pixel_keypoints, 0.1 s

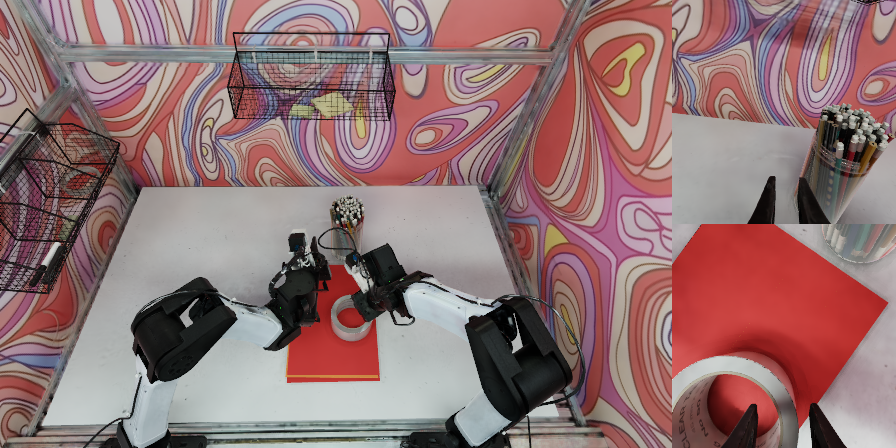R 68 187 928, -29 27 92, 82 -43 39, 37. L -61 43 907, 4 -77 64, 99 -7 -15, 15. Camera 894, 1 -64 -77

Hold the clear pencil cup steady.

R553590457512611453545579472
